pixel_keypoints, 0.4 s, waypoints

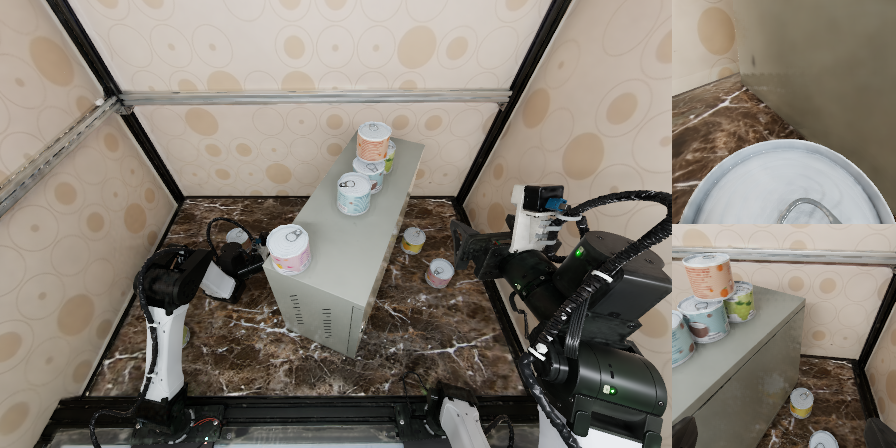R 245 1 448, -11 -60 79, 99 -8 8, 97. L -153 87 891, 84 -33 42, 53 62 -58, 74. Camera 799, 0 -64 -77

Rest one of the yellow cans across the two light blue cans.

R697584500613505500681497500 L417554474458544479447520469
